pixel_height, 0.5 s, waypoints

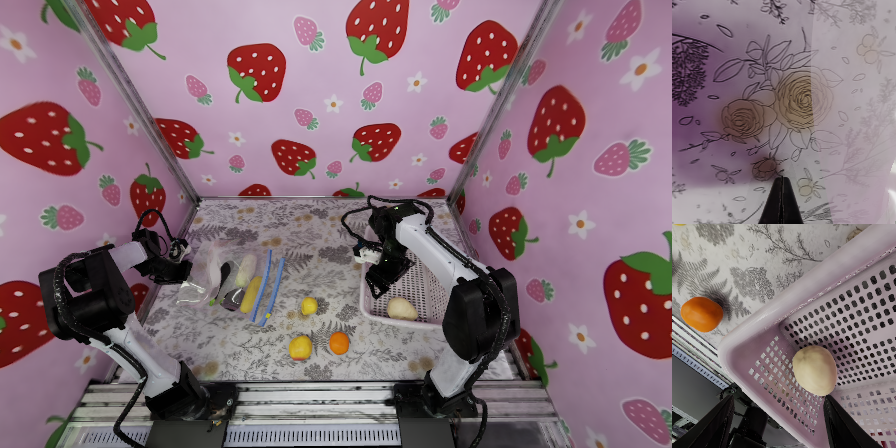R 131 646 302, -8 97 -24, 69 23 69, 70. L -509 777 396, 12 97 20, 99 -13 4, 0. Camera 796, 0 77 64, 100 0 0

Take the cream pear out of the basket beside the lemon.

R403290148495510496522 L189281015497500499501
